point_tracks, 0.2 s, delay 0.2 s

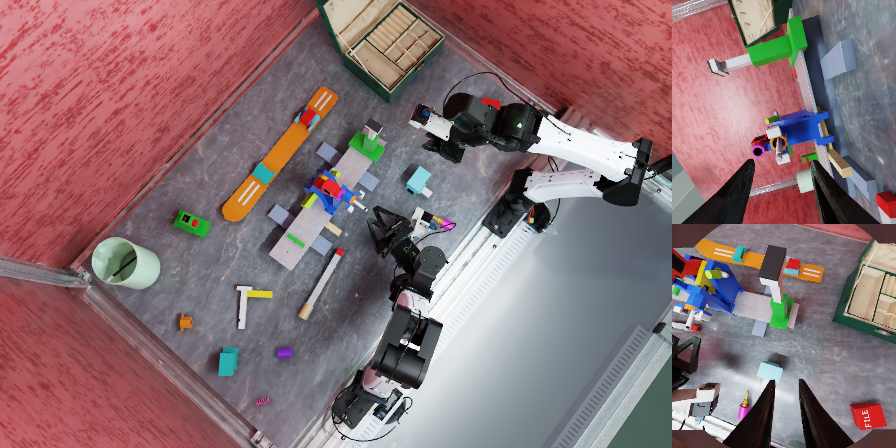R 214 -189 1184, -52 -2 85, 35 -92 19, 22. L 93 -16 1228, -61 -75 25, -16 43 89, 55. Camera 1323, 0 -20 -98
0: (468.3, 134.3, 1.082)
1: (426.6, 149.2, 1.180)
2: (432.4, 132.9, 1.188)
10: (408.2, 256.1, 1.198)
11: (372.0, 224.0, 1.261)
12: (379.1, 210.1, 1.194)

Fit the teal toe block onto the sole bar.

0: (468.3, 134.3, 1.082)
1: (426.6, 149.4, 1.180)
2: (432.5, 132.9, 1.188)
10: (397.0, 267.6, 1.162)
11: (357.9, 244.1, 1.241)
12: (357.7, 227.7, 1.177)
